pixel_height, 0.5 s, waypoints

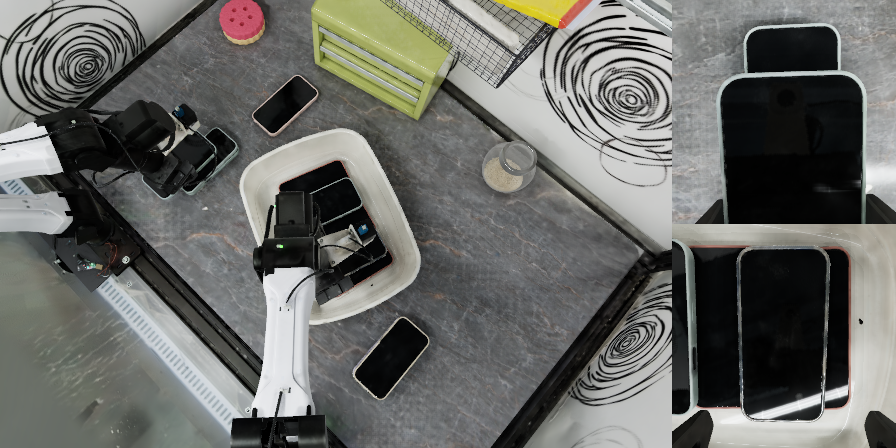R -12 815 133, 30 94 14, 46 -1 -89, 93. L -319 825 330, 22 94 24, 75 0 -66, 74. Camera 902, 0 97 24, 100 0 0

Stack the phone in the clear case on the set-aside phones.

R349252050501500500501 L197154061500501500488
